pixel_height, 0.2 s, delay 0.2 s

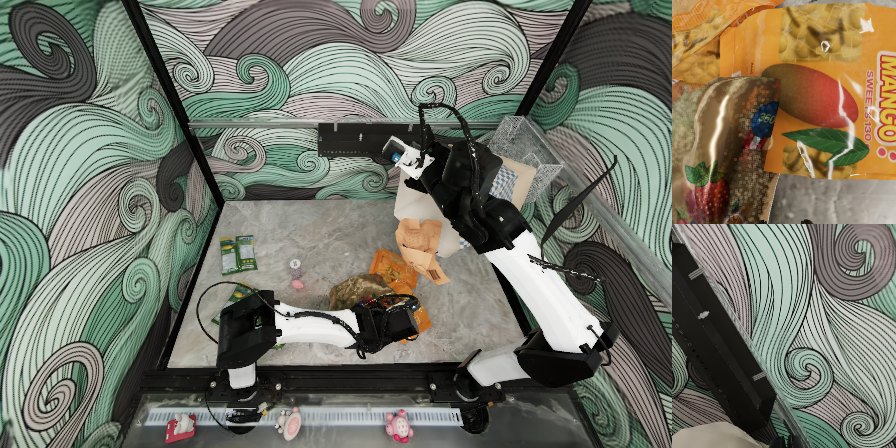R 176 340 515, -19 3 98, 47 -87 12, 3. L 145 777 317, 31 75 58, 53 37 -76, 13. Camera 887, 0 76 65, 100 0 0

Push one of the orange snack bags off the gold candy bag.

R416148547500500500497 L388314110502489500499
